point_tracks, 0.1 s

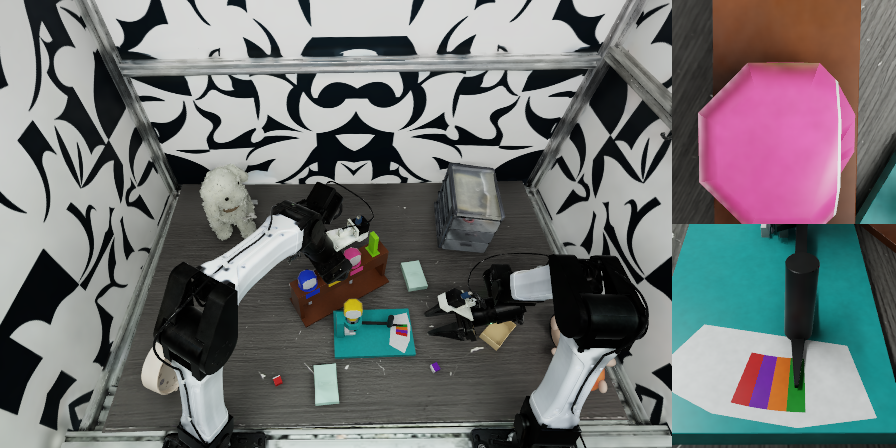R 226 233 903, -91 28 31, -3 -78 63, 45. L -3 95 888, 31 43 84, 51 67 -54, 67. Camera 889, 0 -63 -78
0: (483.8, 312.0, 0.866)
1: (434.2, 335.9, 0.883)
2: (429.1, 310.1, 0.923)
10: (316.5, 244.8, 0.787)
11: (344.7, 278.9, 0.865)
12: (325.6, 251.5, 0.912)

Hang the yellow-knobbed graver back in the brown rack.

0: (483.8, 312.0, 0.866)
1: (434.3, 336.3, 0.882)
2: (429.0, 310.0, 0.923)
10: (317.1, 247.5, 0.796)
11: (345.2, 280.9, 0.874)
12: (326.0, 253.2, 0.921)
